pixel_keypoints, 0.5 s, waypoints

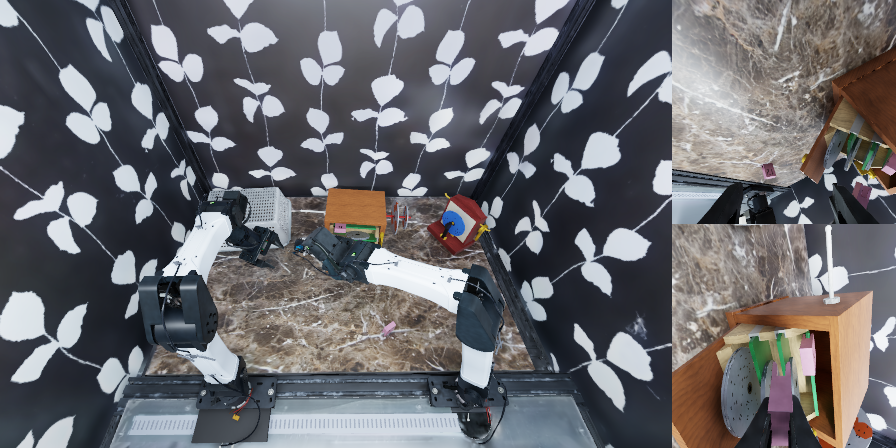R -2 62 806, -6 -20 98, 23 -96 -18, 13. L -179 94 803, 50 46 73, 38 -88 29, 59. Camera 856, 1 -64 -77

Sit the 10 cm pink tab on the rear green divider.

R501554549502534539503525540 L409522500447527502433568499
